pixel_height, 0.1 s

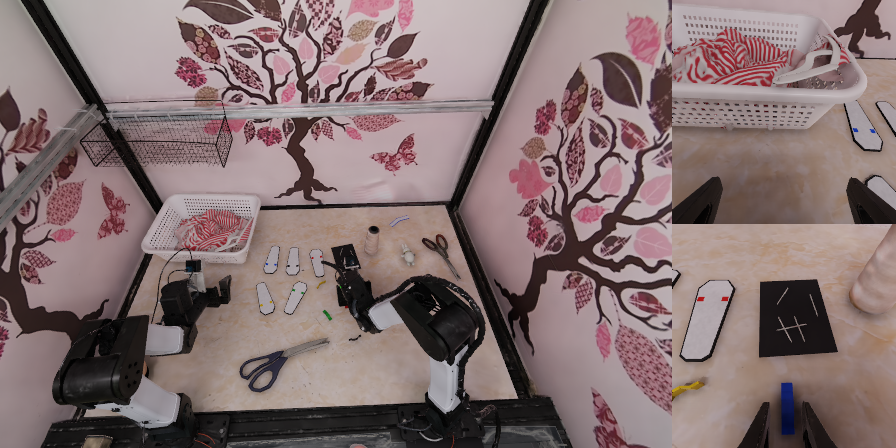R 41 865 513, -14 58 80, 98 -1 17, 25. L -372 812 492, 8 38 92, 100 -7 -6, 94. Camera 894, 0 75 66, 100 0 0

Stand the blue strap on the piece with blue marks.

R350282020500499500499
